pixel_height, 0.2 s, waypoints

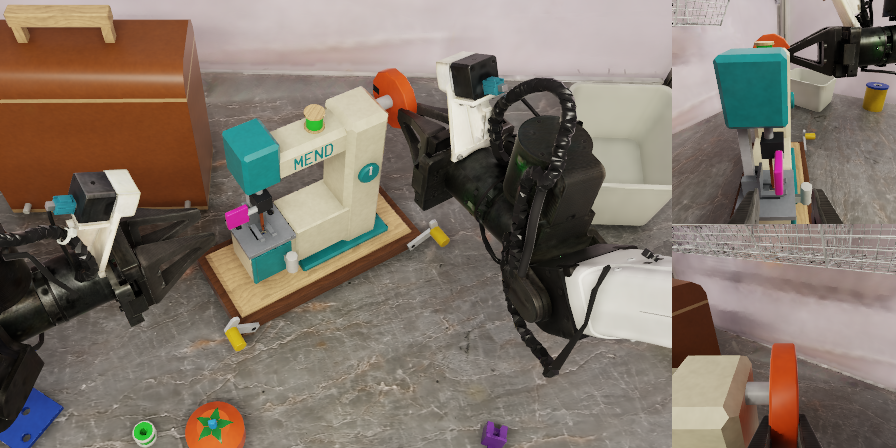R 98 469 481, -53 8 85, 85 0 53, 14. L -118 510 362, 85 0 53, 53 1 -85, 28. Camera 681, 3 81 59, 100 -4 0

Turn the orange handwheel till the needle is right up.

R412107224517499509486 L192231171500500500501
